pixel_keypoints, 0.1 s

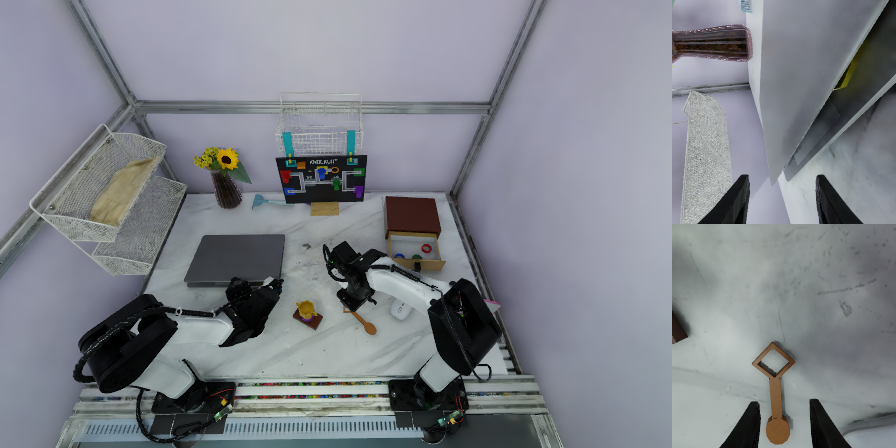R 53 226 866, -6 52 85, 74 -55 39, 34. L -303 194 896, -47 -38 80, 18 84 51, 43. Camera 881, 1 -63 -78

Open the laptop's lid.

R525605524516641510528623512 L412629499406605500398579492
